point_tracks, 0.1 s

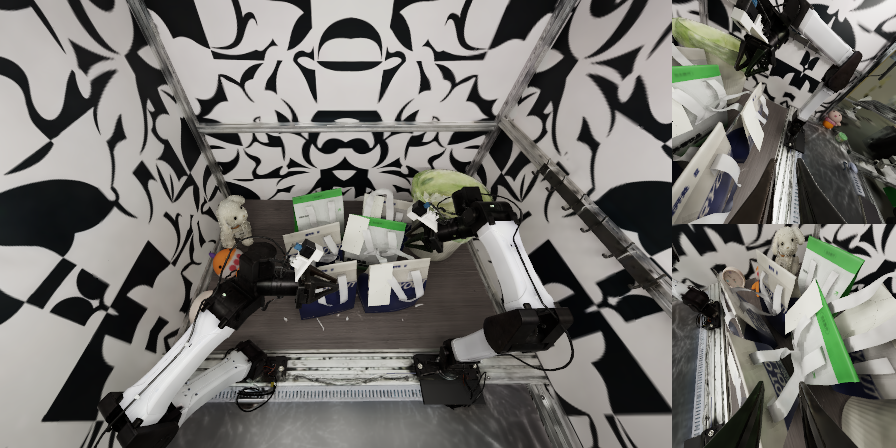R 222 45 718, -76 25 60, 31 -68 67, 36. L -9 150 586, 97 9 24, 18 42 -89, 23. Camera 893, 1 -63 -78
0: (451.1, 229.5, 0.646)
1: (408.5, 245.8, 0.699)
2: (410.3, 232.4, 0.737)
10: (282.5, 283.2, 0.557)
11: (333.7, 290.4, 0.567)
12: (330.8, 279.2, 0.605)

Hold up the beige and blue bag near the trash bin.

0: (447.5, 242.0, 0.641)
1: (406.3, 263.0, 0.674)
2: (403.1, 246.5, 0.711)
10: (282.5, 283.3, 0.557)
11: (333.7, 290.4, 0.567)
12: (330.8, 279.3, 0.605)
